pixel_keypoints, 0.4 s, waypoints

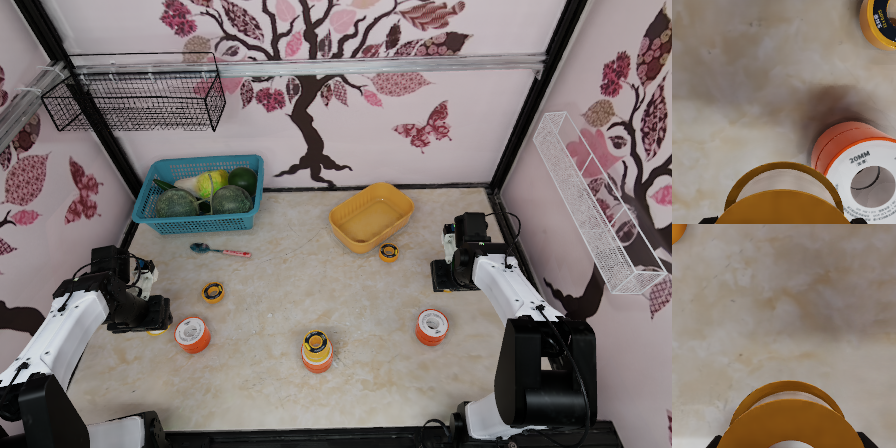R 265 133 883, 1 30 95, 100 -4 0, 57. L -404 216 832, 1 43 90, 100 -8 2, 57. Camera 875, -2 -64 -76

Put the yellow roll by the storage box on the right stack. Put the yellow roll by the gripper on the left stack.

R624608435592621441622617444 L310630480352649480322649484
